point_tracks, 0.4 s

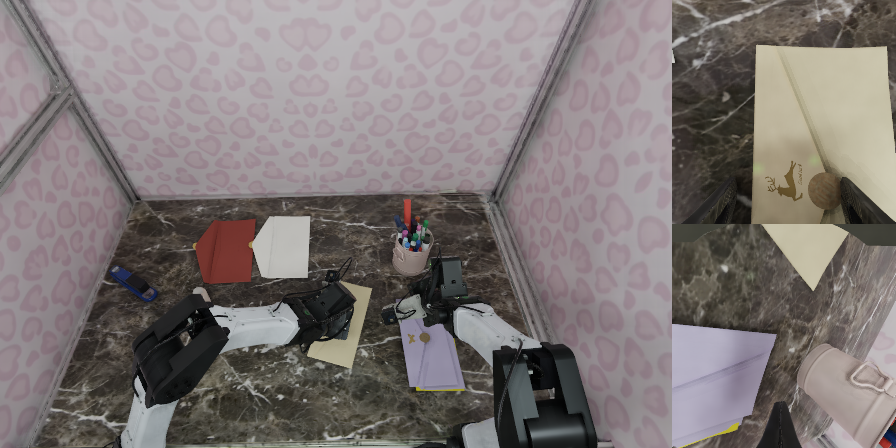R 197 176 943, -17 7 98, -33 -94 1, 0. L -16 232 971, 17 13 98, 96 19 -19, 75. Camera 917, 0 -63 -78
0: (438.0, 302.8, 0.825)
1: (418.1, 300.1, 0.943)
2: (415.4, 292.3, 0.943)
10: (319.4, 322.1, 0.853)
11: (347.9, 320.8, 0.962)
12: (311.5, 311.9, 0.980)

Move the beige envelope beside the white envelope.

0: (438.0, 302.7, 0.825)
1: (418.1, 299.9, 0.943)
2: (415.4, 292.2, 0.943)
10: (318.3, 325.5, 0.858)
11: (347.3, 324.3, 0.965)
12: (311.1, 315.0, 0.985)
